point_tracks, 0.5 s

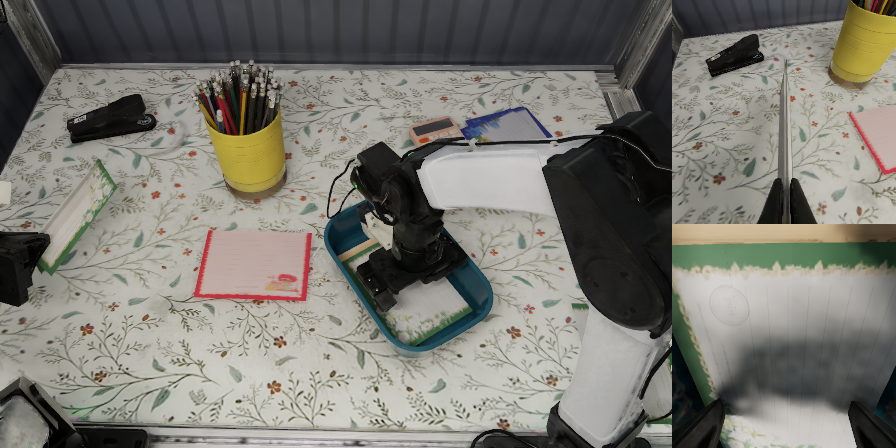R 105 93 765, 4 60 80, 85 -44 28, 88. L -383 22 678, 25 -39 89, 96 21 -18, 4. Camera 704, -2 -58 -82
0: (415.1, 240.7, 0.669)
1: (377.3, 306.3, 0.750)
2: (438.4, 271.2, 0.780)
10: (-46.2, 288.0, 0.571)
11: (45.3, 243.5, 0.676)
12: (29.4, 239.5, 0.680)

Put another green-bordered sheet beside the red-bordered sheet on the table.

0: (428.6, 260.0, 0.663)
1: (405.9, 322.2, 0.744)
2: (444.1, 299.5, 0.763)
10: (-46.1, 288.1, 0.571)
11: (44.2, 243.5, 0.676)
12: (30.8, 240.0, 0.680)
